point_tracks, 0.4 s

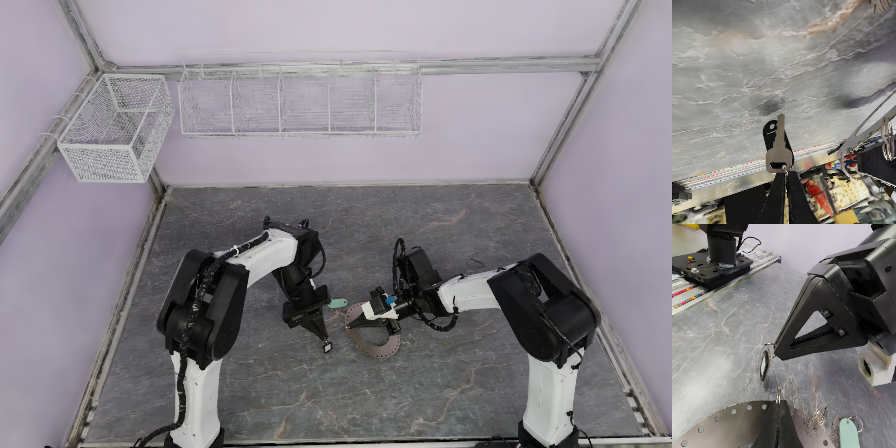R 40 220 856, -91 41 6, -36 -85 40, 2. L -29 233 845, 41 85 32, 91 -41 -6, 2. Camera 871, 0 -64 -77
0: (405.4, 303.4, 0.849)
1: (356.3, 330.4, 0.852)
2: (352.5, 320.8, 0.860)
10: (297.9, 288.3, 0.806)
11: (327.1, 331.3, 0.844)
12: (318.0, 335.3, 0.845)

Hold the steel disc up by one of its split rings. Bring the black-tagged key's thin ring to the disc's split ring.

0: (406.3, 305.0, 0.847)
1: (357.1, 331.3, 0.855)
2: (353.3, 322.8, 0.856)
10: (304.8, 285.7, 0.810)
11: (333.6, 328.8, 0.848)
12: (325.2, 332.6, 0.849)
